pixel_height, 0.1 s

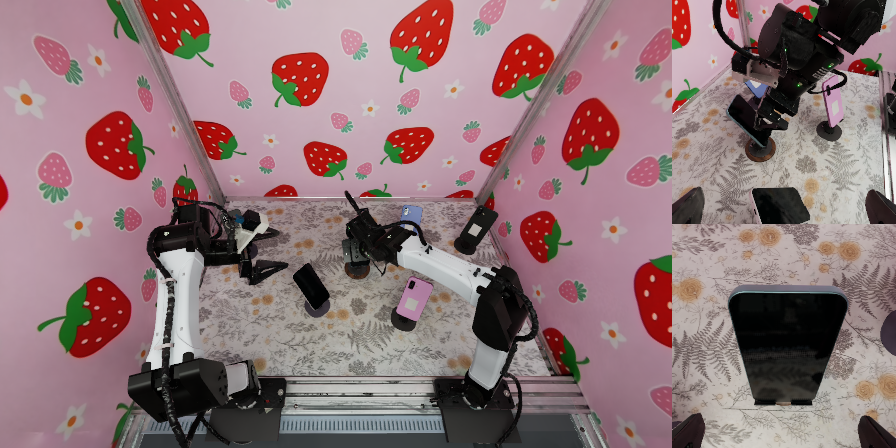R 86 713 486, -11 81 57, 99 1 17, 95. L -137 533 360, 88 35 31, 33 -1 -94, 95. Camera 888, 0 77 63, 100 0 0

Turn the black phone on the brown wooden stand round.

R361246155500502501501 L277249355500500500501
